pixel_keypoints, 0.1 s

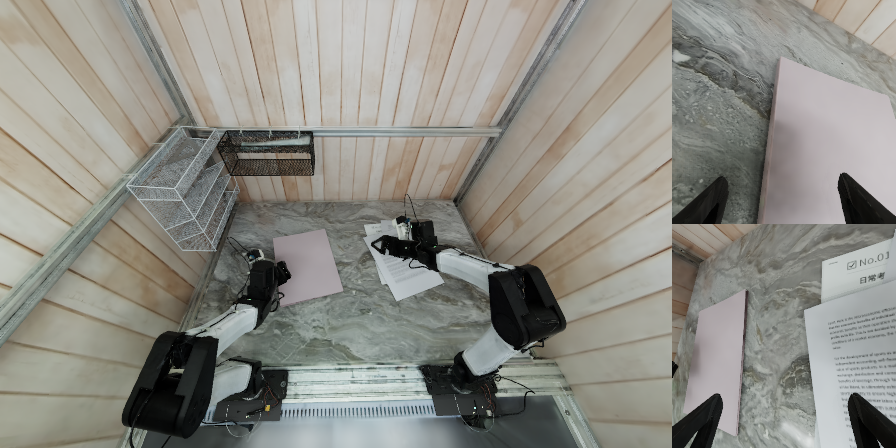R 177 85 840, -61 0 79, 77 22 59, 93. L -228 165 813, -8 -27 96, 89 -46 -5, 79. Camera 802, 0 -63 -77

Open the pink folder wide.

R566530510528526486544536499 L433589499449556500430573501
